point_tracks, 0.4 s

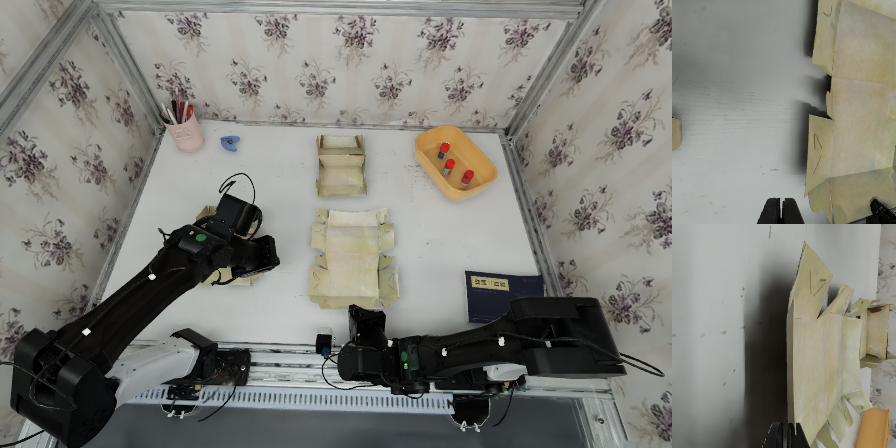R 40 196 796, -35 -42 84, 1 -90 -44, 2. L -137 84 784, 41 22 89, 89 -30 -34, 0. Camera 832, 1 -51 -86
0: (377.4, 347.9, 0.695)
1: (353.6, 313.9, 0.801)
2: (353.9, 306.4, 0.791)
10: (239.6, 254.1, 0.677)
11: (278.4, 260.6, 0.780)
12: (270.9, 262.9, 0.787)

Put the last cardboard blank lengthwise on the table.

0: (377.4, 343.4, 0.698)
1: (353.7, 316.6, 0.808)
2: (353.9, 308.8, 0.802)
